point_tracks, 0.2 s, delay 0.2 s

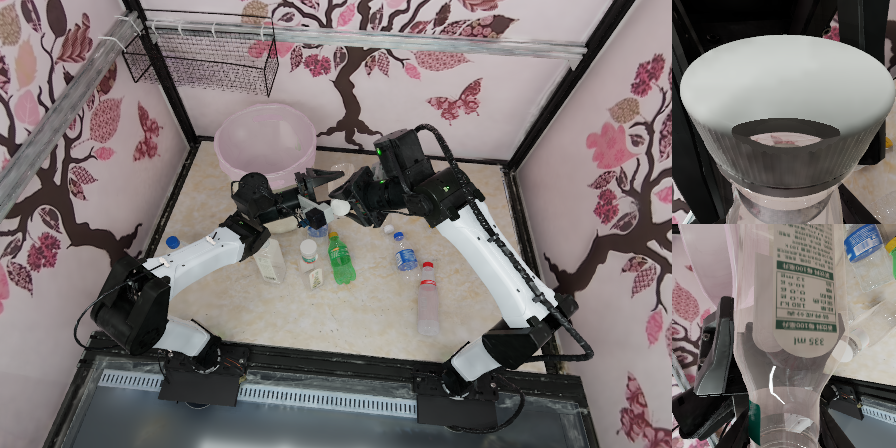R 9 -45 707, -69 6 72, 53 72 44, 39. L 10 -78 760, 95 -28 10, 20 84 51, 57. Camera 935, 2 -54 -84
0: (387.9, 194.6, 0.621)
1: (333.0, 190.9, 0.694)
2: (348.1, 212.6, 0.720)
10: (287.2, 203.6, 0.748)
11: (343.7, 203.5, 0.779)
12: (337.0, 172.3, 0.740)

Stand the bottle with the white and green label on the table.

0: (389.0, 193.7, 0.619)
1: (330.7, 185.7, 0.688)
2: (351.7, 216.0, 0.724)
10: (286.9, 203.4, 0.748)
11: (341.9, 195.7, 0.768)
12: (338.8, 181.0, 0.749)
